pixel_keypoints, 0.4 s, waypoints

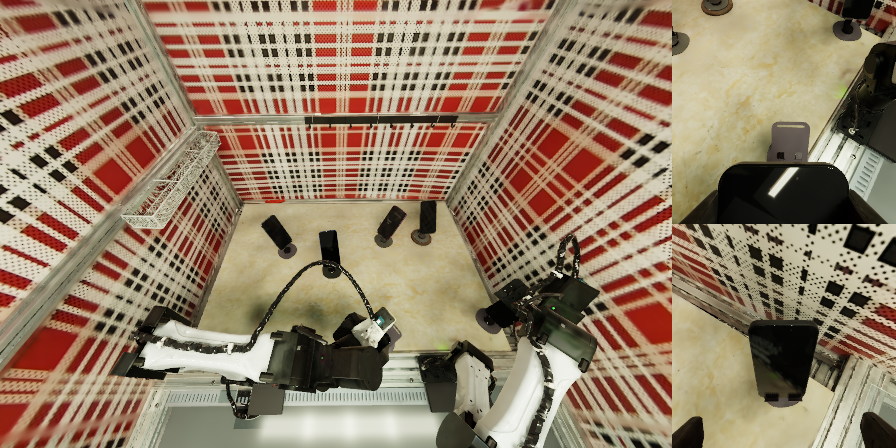R 519 219 547, 61 16 78, 52 66 -54, 93. L 93 270 495, 64 8 77, 57 62 -54, 71. Camera 799, 0 -63 -77

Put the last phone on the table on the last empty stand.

R699634493672592497718653487 L541681663579658616565633568
